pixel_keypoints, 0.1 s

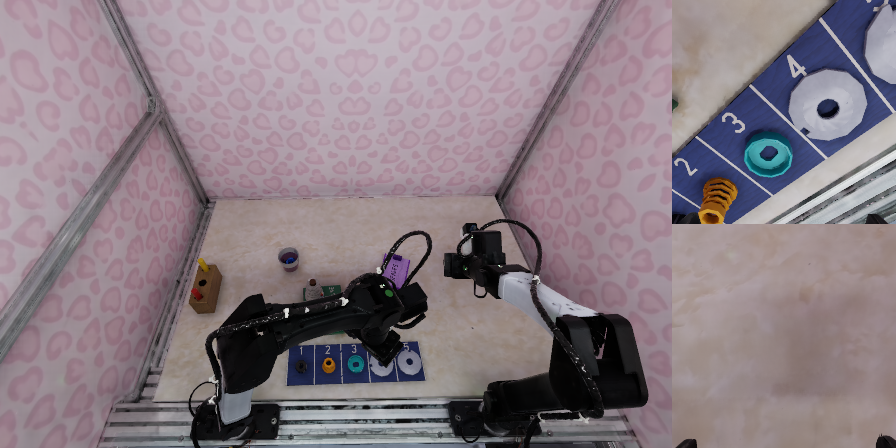R 363 112 913, 3 -1 100, 100 0 -3, 80. L 83 295 752, 0 64 77, 75 51 -42, 78. Camera 884, -1 -64 -77

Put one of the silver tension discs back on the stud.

R639564500606556499636555502 L556659518568708514533667517
